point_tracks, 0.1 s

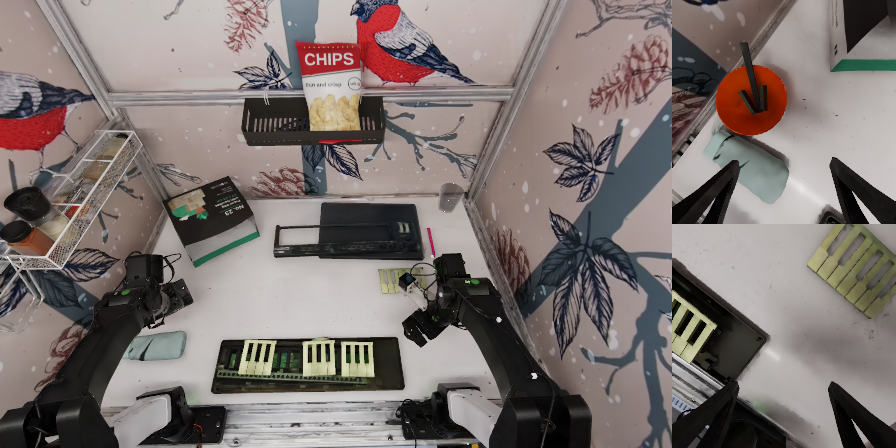R 213 248 799, -19 50 85, 78 -44 44, 89. L -442 209 822, -31 26 91, 81 -42 40, 89. Camera 874, 0 -65 -76
0: (444.6, 310.4, 0.698)
1: (406.6, 336.3, 0.775)
2: (435.5, 311.1, 0.823)
10: (153.8, 304.0, 0.712)
11: (184.8, 294.7, 0.843)
12: (141.2, 316.9, 0.800)

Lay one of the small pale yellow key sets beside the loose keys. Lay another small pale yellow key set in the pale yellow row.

0: (436.2, 314.0, 0.694)
1: (398.8, 336.0, 0.779)
2: (433.0, 315.4, 0.816)
10: (162.6, 311.1, 0.700)
11: (195.0, 305.1, 0.830)
12: (149.8, 325.5, 0.788)
